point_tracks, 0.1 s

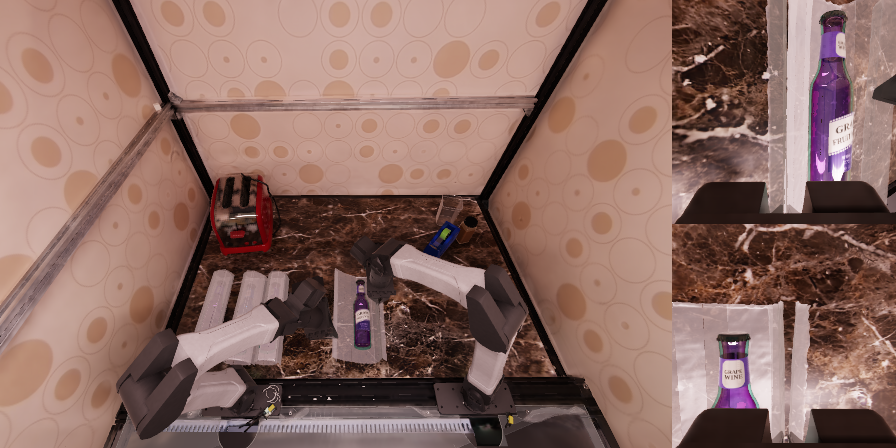R 128 235 861, 4 47 88, 100 -2 -4, 3. L -4 318 803, 53 34 78, 84 -35 -42, 3. Camera 876, 0 -64 -77
0: (382.0, 291.1, 0.755)
1: (374.3, 301.7, 0.861)
2: (381.8, 301.6, 0.861)
10: (308.9, 335.0, 0.710)
11: (337.9, 335.7, 0.798)
12: (331.1, 337.1, 0.808)

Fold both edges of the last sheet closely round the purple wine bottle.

0: (371.6, 288.3, 0.743)
1: (364.5, 297.5, 0.852)
2: (371.2, 297.6, 0.851)
10: (307.5, 334.1, 0.705)
11: (337.4, 334.6, 0.793)
12: (331.6, 336.0, 0.802)
